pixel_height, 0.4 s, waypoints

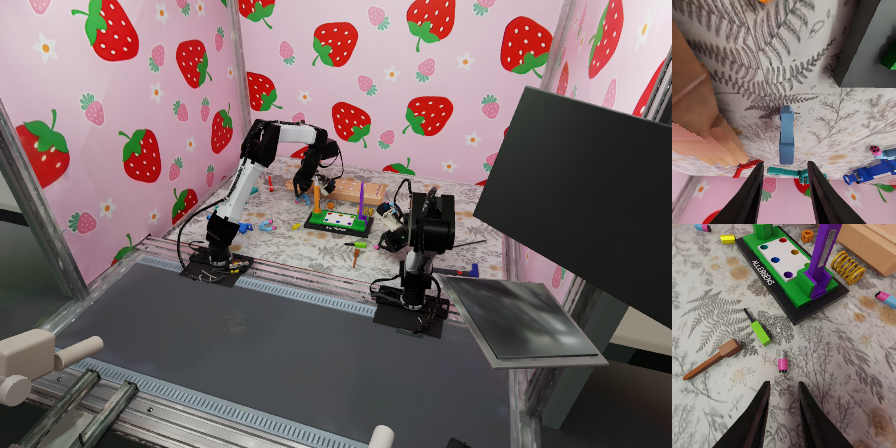R 160 827 1071, -47 70 54, 74 -1 67, 31. L -133 811 1370, -34 93 11, -27 1 -96, 45. Camera 872, 0 58 82, 100 0 0

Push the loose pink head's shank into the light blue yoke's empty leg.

R385243045499500501501 L301192054499500499501
